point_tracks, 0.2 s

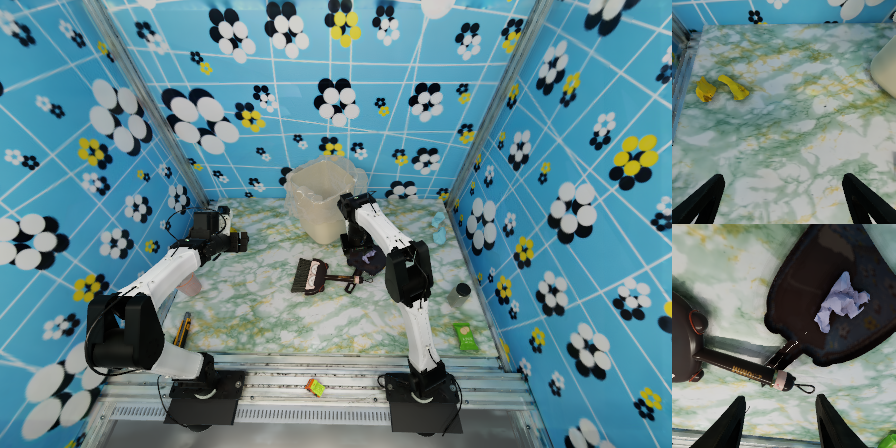R 69 108 903, 1 67 74, 98 -15 12, 55. L -358 53 893, 2 -6 100, 100 1 -2, 93. Camera 874, -1 -65 -76
0: (357.2, 232.8, 0.814)
1: (345.2, 256.4, 0.898)
2: (365.8, 252.8, 0.908)
10: (217.2, 243.6, 0.773)
11: (249.8, 239.2, 0.892)
12: (217.7, 238.8, 0.894)

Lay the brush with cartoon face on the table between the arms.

0: (349.4, 236.5, 0.797)
1: (340.7, 263.4, 0.873)
2: (356.8, 253.0, 0.900)
10: (217.3, 243.5, 0.773)
11: (249.8, 239.2, 0.892)
12: (217.7, 238.8, 0.894)
